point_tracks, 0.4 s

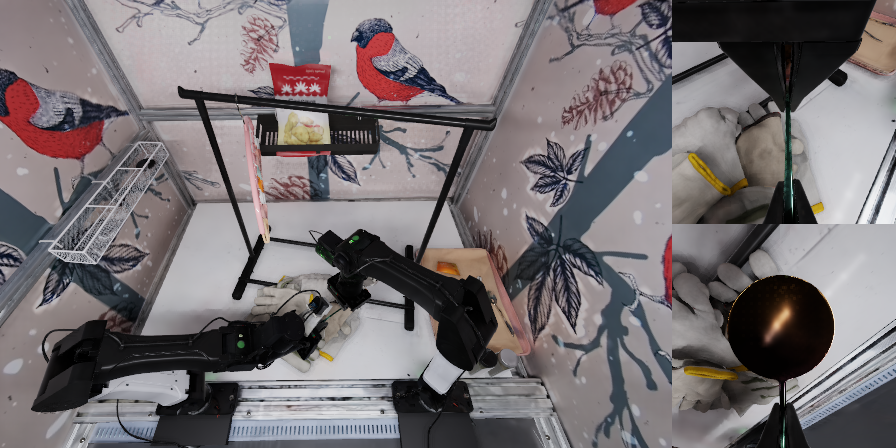R 24 221 752, -10 72 69, 62 59 -52, 5. L -37 263 727, 63 0 77, 62 60 -51, 6. Camera 873, -1 -65 -76
0: (350.9, 280.0, 0.670)
1: (341.8, 302.3, 0.759)
2: (347.7, 309.3, 0.746)
10: (286.6, 339.6, 0.634)
11: (325.0, 328.7, 0.721)
12: (319.0, 320.8, 0.734)

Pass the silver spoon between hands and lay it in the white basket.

0: (353.5, 277.5, 0.665)
1: (341.2, 297.1, 0.760)
2: (353.1, 310.7, 0.734)
10: (286.8, 339.3, 0.633)
11: (324.6, 327.4, 0.721)
12: (320.0, 321.4, 0.731)
